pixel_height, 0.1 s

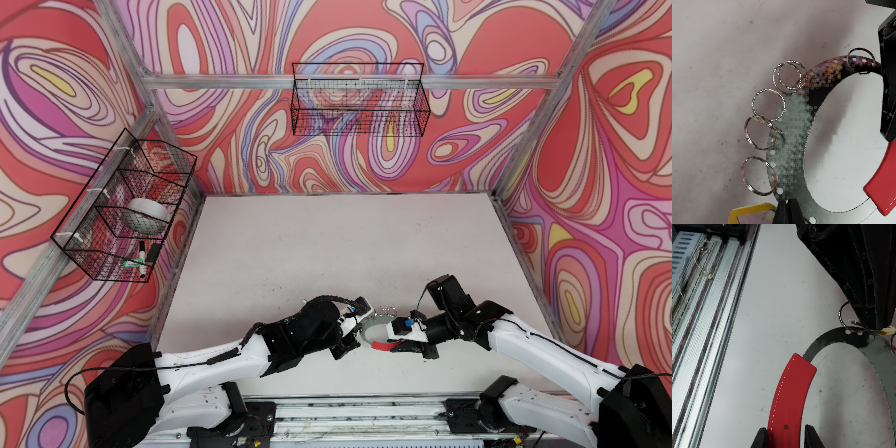R 137 769 253, -78 61 -10, -14 -1 99, 18. L 50 760 295, 70 59 40, 49 2 -87, 1. Camera 880, 0 77 63, 100 0 0

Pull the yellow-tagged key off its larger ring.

R396350121503487503482 L357334130505526495499
